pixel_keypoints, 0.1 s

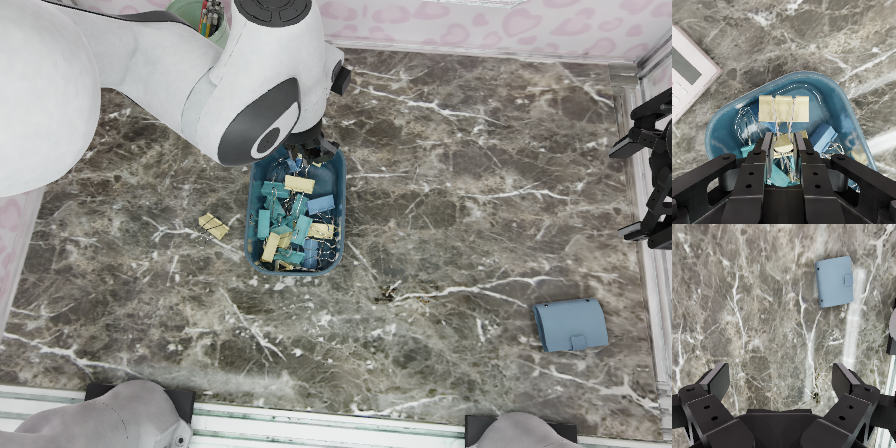R 316 -35 470, -1 27 96, -6 96 -27, 85. L -57 -114 699, 0 27 96, 88 46 -12, 17. Camera 754, 0 -28 -96

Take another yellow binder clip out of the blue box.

L451309456466378463455369461
